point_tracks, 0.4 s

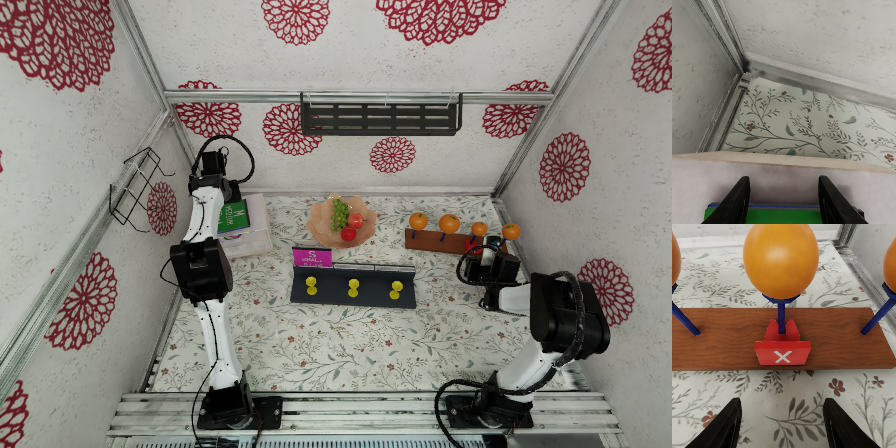R 461 120 995, 12 -32 94, 99 11 -9, 59. L -361 -92 1014, -20 1 98, 95 -23 20, 49. Camera 894, 0 -63 -78
0: (491.2, 278.9, 0.883)
1: (465.6, 259.4, 0.999)
2: (490.8, 262.4, 0.992)
10: (220.4, 191.9, 0.897)
11: (237.1, 193.9, 1.021)
12: (215.9, 198.4, 1.008)

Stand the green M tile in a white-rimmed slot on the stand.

0: (492.9, 278.1, 0.873)
1: (466.9, 257.1, 0.988)
2: (492.5, 259.9, 0.981)
10: (220.3, 193.2, 0.899)
11: (237.5, 194.9, 1.023)
12: (216.1, 199.4, 1.011)
